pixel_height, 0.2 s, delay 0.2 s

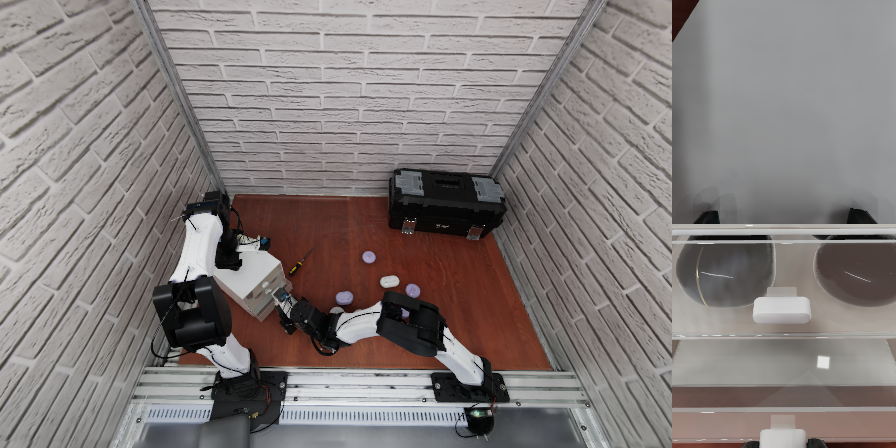R -166 854 344, -73 43 54, 60 1 80, 20. L -295 716 438, -3 99 11, 12 11 -99, 57. Camera 877, 1 78 63, 100 -2 0

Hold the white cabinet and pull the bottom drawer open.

R299321025499502497494 L237260153497500498499
